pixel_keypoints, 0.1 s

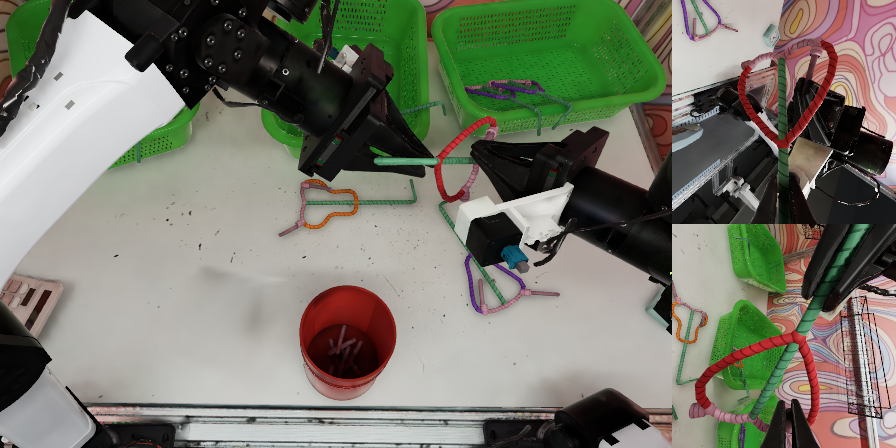R 146 -69 461, -67 -50 55, -1 -73 -68, 4. L 70 -56 416, 83 44 34, 55 -60 -57, 7. Camera 690, 3 -45 -89

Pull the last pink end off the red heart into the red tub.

R782497439644417423648391426 L469284521590375536574400529
